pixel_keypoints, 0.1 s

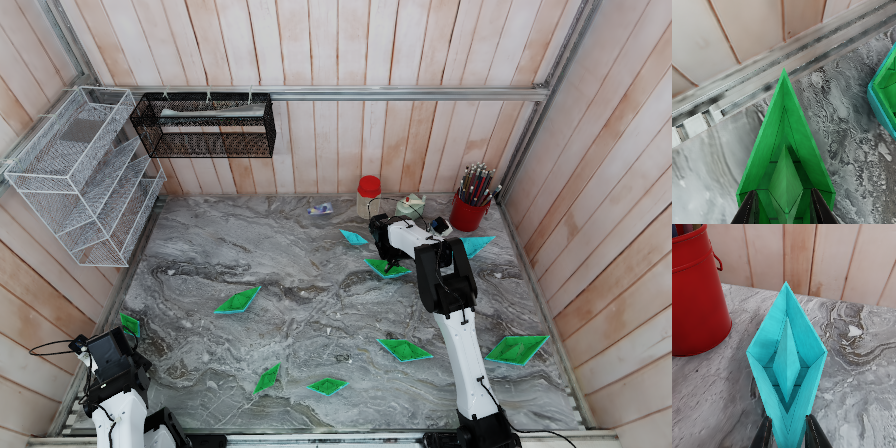R 301 72 1052, 91 4 41, 25 74 -63, 21. L -487 330 831, -57 22 79, 50 -66 55, 27. Camera 901, -1 -65 -76

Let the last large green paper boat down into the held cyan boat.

R571537500604532498608545503 L289729500290709498275733502
